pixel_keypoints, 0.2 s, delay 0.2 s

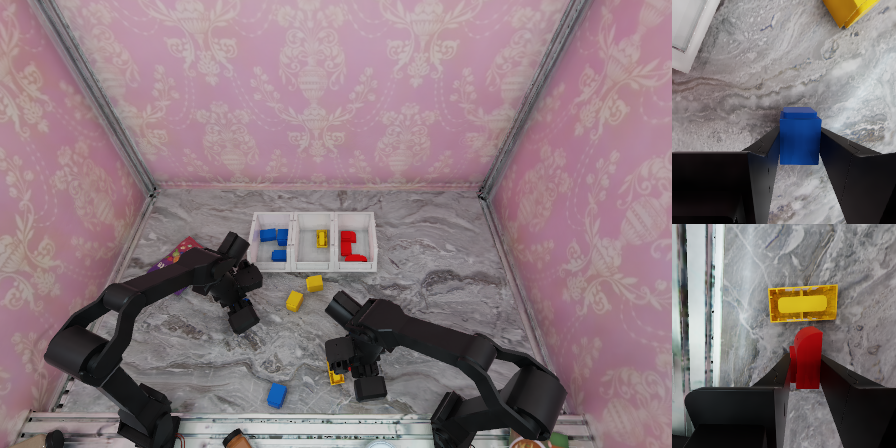R 49 322 810, -14 64 76, -15 -77 62, 19. L -242 212 905, 12 54 83, 53 67 -52, 27. Camera 880, 0 -63 -78

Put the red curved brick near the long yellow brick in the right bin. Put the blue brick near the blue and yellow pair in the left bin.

R533624521524661532523649516 L391562488411594501408585486
